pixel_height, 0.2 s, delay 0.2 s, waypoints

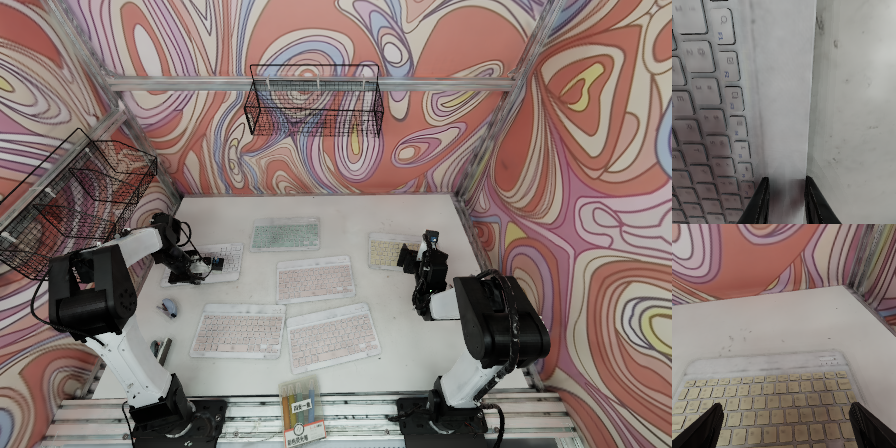R 260 713 479, 12 35 93, 99 5 -15, 93. L -441 779 413, 8 99 7, 9 6 -99, 26. Camera 797, 0 78 63, 100 0 0

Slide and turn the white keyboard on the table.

L199278016501499499512
